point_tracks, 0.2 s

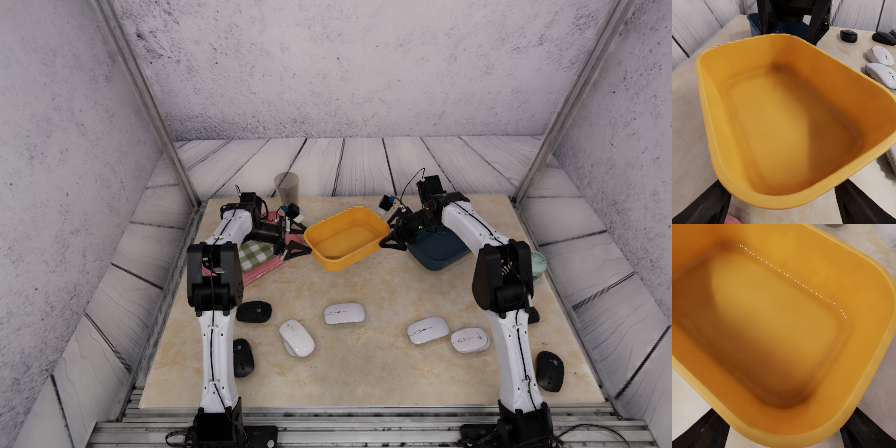R 150 31 1021, -70 34 63, 29 -67 68, 72. L -87 48 999, 91 20 35, 12 69 -72, 73. Camera 885, -1 -66 -75
0: (420.8, 220.7, 0.946)
1: (383.3, 245.5, 0.990)
2: (389.2, 224.1, 1.053)
10: (265.5, 232.5, 0.956)
11: (307.1, 252.5, 0.965)
12: (305.2, 229.5, 1.032)

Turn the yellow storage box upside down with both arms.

0: (418.3, 218.2, 0.929)
1: (379.0, 243.1, 0.965)
2: (383.6, 221.1, 1.029)
10: (267.2, 228.5, 0.943)
11: (309.6, 248.2, 0.949)
12: (308.3, 224.5, 1.012)
